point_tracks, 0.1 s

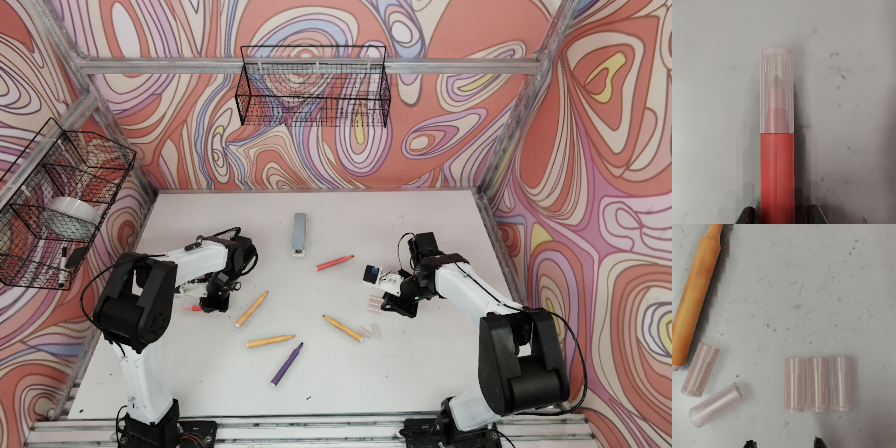R 126 199 877, -47 46 75, 29 -73 62, 27. L -342 219 935, -50 59 64, -8 -76 64, 23. Camera 878, 0 -63 -77
0: (417.2, 287.9, 0.786)
1: (384.4, 311.5, 0.862)
2: (388.0, 295.1, 0.891)
10: (221.1, 284.2, 0.859)
11: (209.5, 298.7, 0.949)
12: (207.0, 313.2, 0.922)

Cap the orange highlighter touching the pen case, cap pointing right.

0: (417.0, 287.5, 0.787)
1: (384.4, 310.5, 0.864)
2: (388.0, 294.5, 0.892)
10: (221.1, 284.2, 0.859)
11: (209.7, 297.5, 0.951)
12: (206.8, 314.4, 0.919)
